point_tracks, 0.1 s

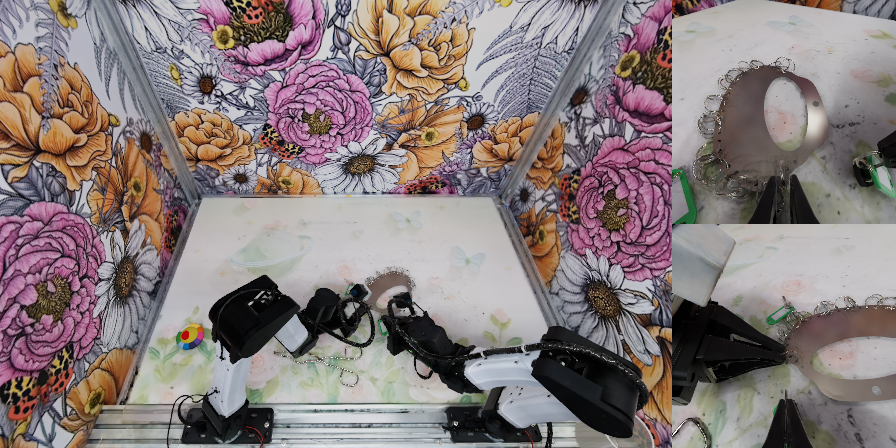R 132 255 873, -51 -23 83, 85 -26 45, 1. L 80 239 928, 78 -8 62, 51 66 -56, 10. Camera 886, 0 -65 -76
0: (418.3, 344.0, 0.774)
1: (382.6, 321.6, 0.869)
2: (388.9, 318.4, 0.878)
10: (330.8, 319.4, 0.854)
11: (367.5, 312.8, 0.920)
12: (361.6, 304.3, 0.937)

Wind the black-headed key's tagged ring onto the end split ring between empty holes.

0: (420.5, 346.8, 0.775)
1: (385.2, 325.1, 0.871)
2: (391.1, 322.1, 0.880)
10: (331.4, 319.6, 0.854)
11: (368.3, 313.3, 0.919)
12: (362.1, 304.5, 0.937)
